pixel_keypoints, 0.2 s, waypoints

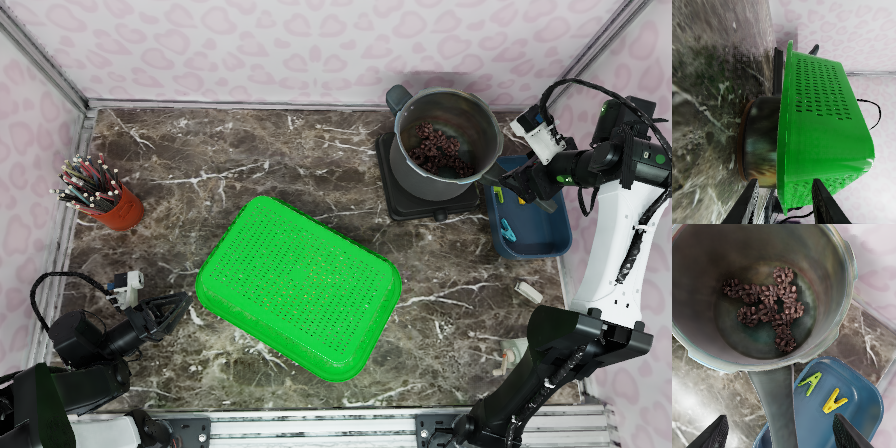R 345 -104 774, -34 -13 93, 77 -61 20, 76. L -300 149 809, 79 -54 29, 10 -35 -93, 40. Camera 920, 5 -31 -95

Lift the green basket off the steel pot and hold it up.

R734418511664440511695399509 L294669503348611505355618498
